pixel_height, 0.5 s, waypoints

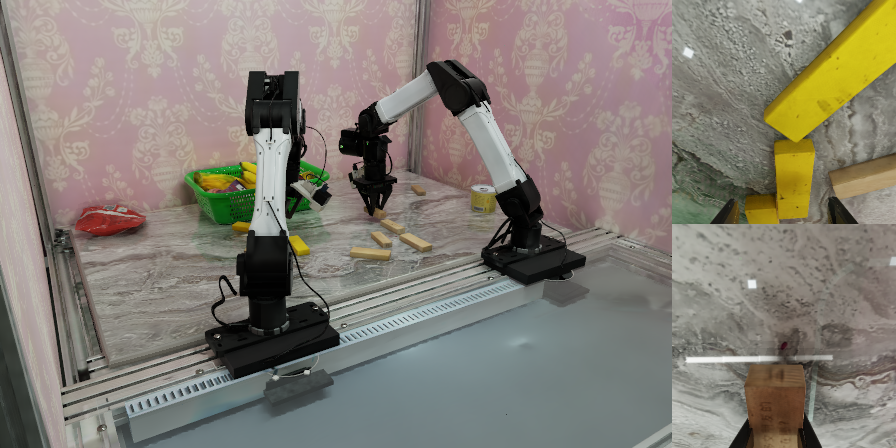R 102 461 1312, 2 100 -2, 87 -1 49, 24. L -129 430 1181, -12 99 0, -42 -5 -91, 48. Camera 492, 0 36 93, 100 1 0

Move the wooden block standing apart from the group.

R374207040502498502488 L278218059499500505500
